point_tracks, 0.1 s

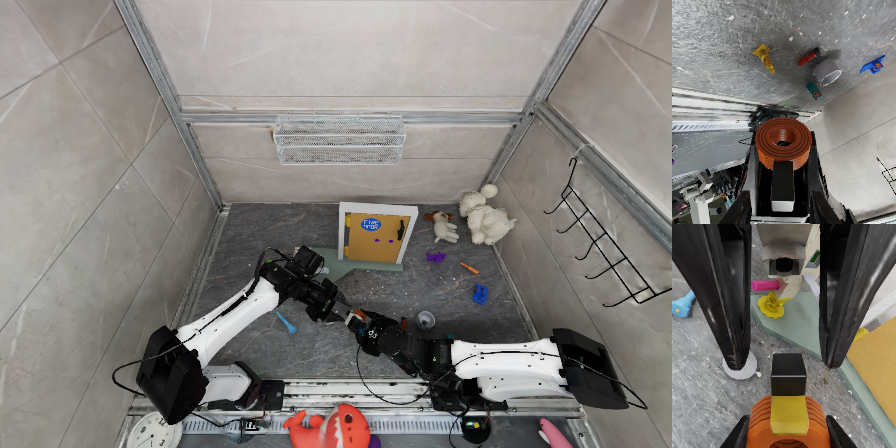R 66 266 758, -58 -26 77, 53 -84 11, 44. L 23 236 731, 74 53 41, 53 -84 12, 34. Camera 901, 0 -64 -77
0: (391.4, 345.4, 0.665)
1: (353.8, 329.4, 0.754)
2: (365.7, 309.3, 0.761)
10: (309.5, 292.6, 0.682)
11: (349.7, 302.8, 0.734)
12: (339.1, 320.4, 0.728)

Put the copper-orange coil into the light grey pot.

0: (391.5, 345.4, 0.665)
1: (357.9, 322.5, 0.757)
2: (361.6, 316.2, 0.759)
10: (311.2, 293.2, 0.684)
11: (351.2, 302.8, 0.737)
12: (340.9, 320.2, 0.731)
